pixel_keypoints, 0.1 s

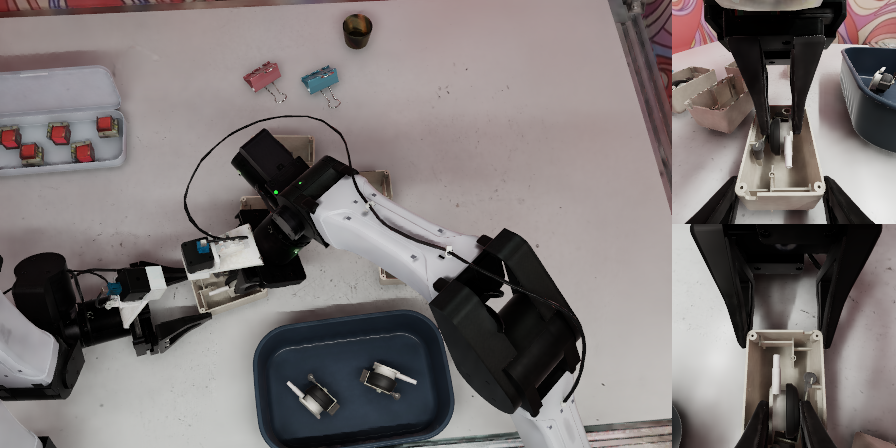R -125 69 866, -55 50 67, -35 -86 36, 21. L -185 95 867, 92 -22 32, 33 88 -35, 56. Camera 878, 2 -38 -93

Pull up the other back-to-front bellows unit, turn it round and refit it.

R453495460407586461398548459 L268658514366655527351590529
